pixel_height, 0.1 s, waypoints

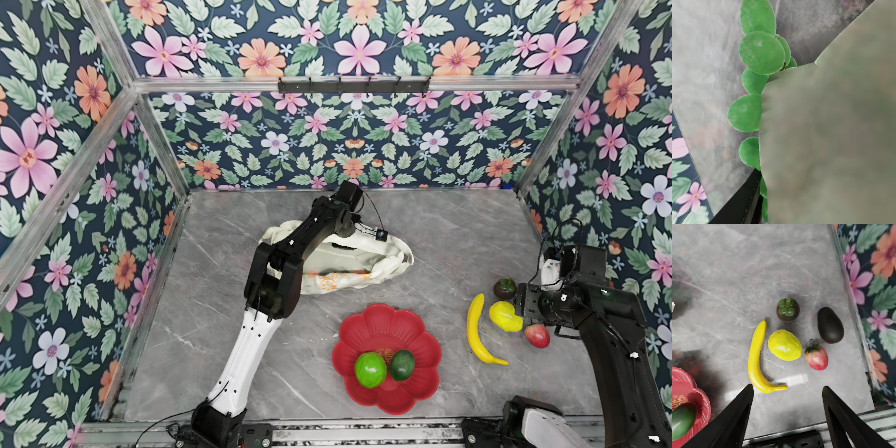R 429 709 348, 11 89 44, 97 0 -24, 69. L 53 853 632, 30 91 29, -22 37 -90, 35. Camera 882, 0 78 63, 100 0 0

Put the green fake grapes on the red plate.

R534306174501500500501 L342240071505500498494
